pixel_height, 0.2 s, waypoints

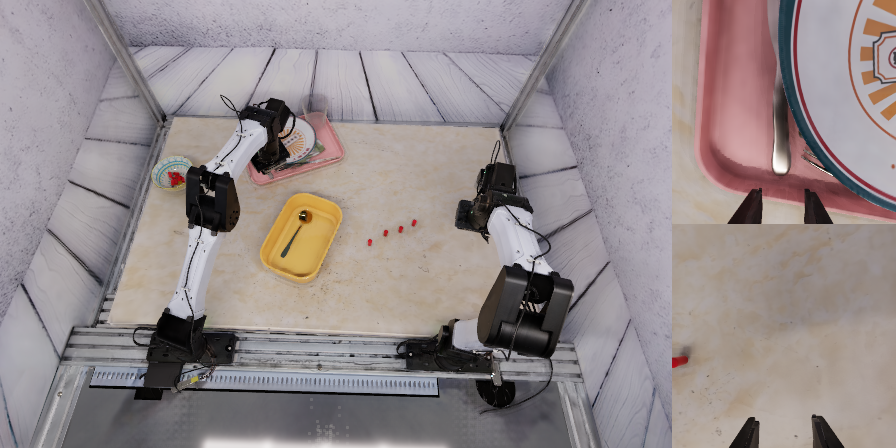R 346 830 471, 9 91 41, 98 0 -22, 29. L -189 904 687, -10 98 17, 84 -1 55, 22. Camera 951, 1 87 48, 100 -1 0

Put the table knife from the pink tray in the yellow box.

R470220121500500500501 L271173027496499500499
